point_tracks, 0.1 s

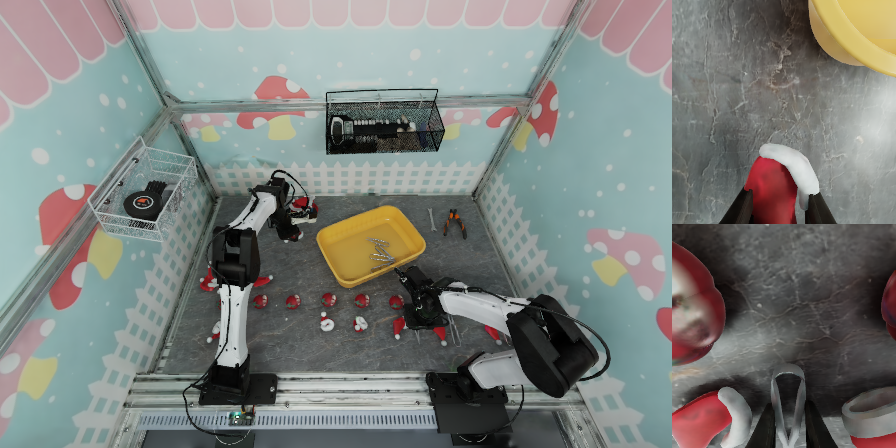R 249 310 864, 0 59 80, 100 -1 1, 18. L -155 43 1015, 23 54 81, 35 73 -59, 31. Camera 884, 0 -63 -78
0: (426.3, 310.6, 0.767)
1: (410.1, 324.0, 0.864)
2: (422.4, 323.9, 0.864)
10: (280.5, 217.4, 0.918)
11: (295.3, 241.0, 1.000)
12: (291.7, 230.6, 1.030)

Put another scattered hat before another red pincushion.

0: (426.2, 310.6, 0.767)
1: (410.9, 324.0, 0.864)
2: (421.7, 323.9, 0.864)
10: (280.0, 216.5, 0.915)
11: (295.0, 239.7, 0.999)
12: (291.7, 230.2, 1.026)
